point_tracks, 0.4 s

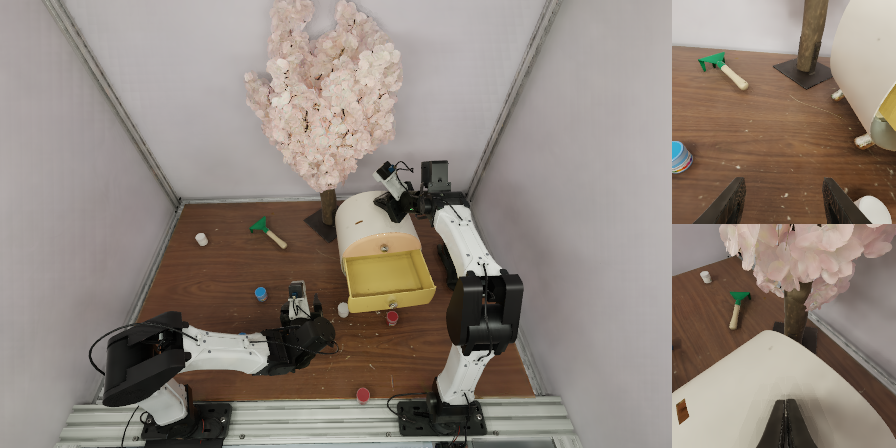R 117 -63 864, -66 -7 75, 61 -63 48, 0. L -84 204 847, 1 -50 87, 100 -8 -5, 56. Camera 890, -3 -64 -77
0: (415.1, 202.3, 0.774)
1: (376.4, 203.6, 0.859)
2: (380.3, 199.2, 0.868)
10: (300.5, 334.5, 0.743)
11: (319.1, 298.1, 0.845)
12: (291.3, 299.9, 0.849)

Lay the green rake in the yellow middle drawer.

0: (414.4, 204.7, 0.781)
1: (376.4, 207.1, 0.867)
2: (380.3, 203.0, 0.877)
10: (297.4, 312.6, 0.778)
11: (310.1, 280.3, 0.886)
12: (284.0, 286.5, 0.885)
